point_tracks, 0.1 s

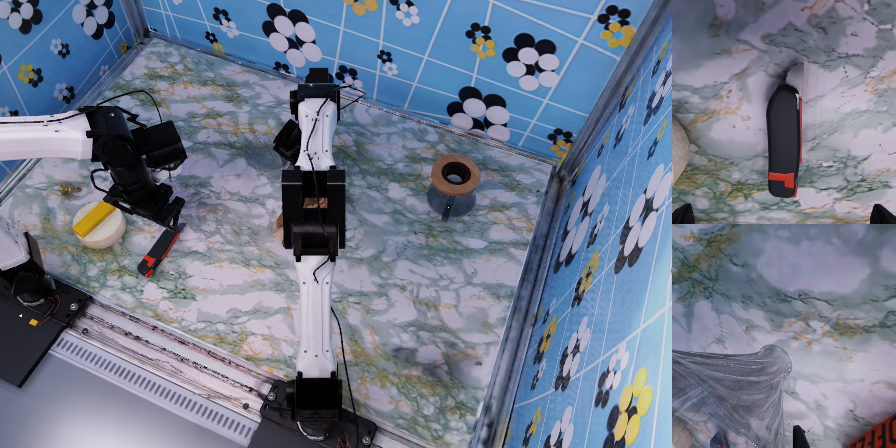R -100 -127 1159, -40 35 84, 80 58 14, 5. L -359 -13 1074, -1 54 84, 91 35 -21, 92. Camera 1011, 0 -53 -85
0: (309.0, 136.2, 1.058)
1: (283.5, 160.3, 1.158)
2: (293.2, 167.4, 1.161)
10: (134.1, 179.8, 0.973)
11: (176.7, 227.1, 1.062)
12: (128.4, 207.3, 1.086)

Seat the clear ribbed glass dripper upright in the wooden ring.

0: (325.9, 127.5, 1.027)
1: (300.7, 147.8, 1.132)
2: (307.8, 154.5, 1.135)
10: (134.2, 179.8, 0.973)
11: (176.8, 227.2, 1.062)
12: (128.3, 207.3, 1.086)
